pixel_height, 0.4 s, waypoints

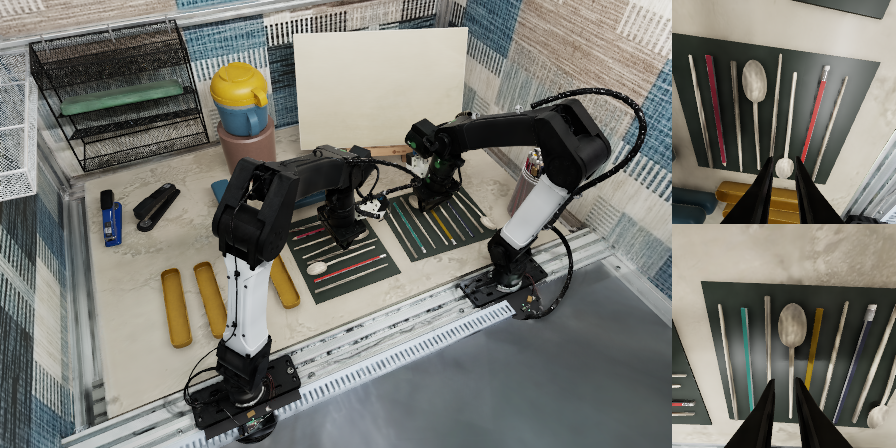R 227 804 790, -8 99 12, 92 2 40, 23. L 16 784 658, 5 100 8, 51 4 -86, 22. Camera 851, 0 74 67, 100 0 0

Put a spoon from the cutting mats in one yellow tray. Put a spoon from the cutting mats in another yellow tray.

R428210036499499499499 L343248044500509498499
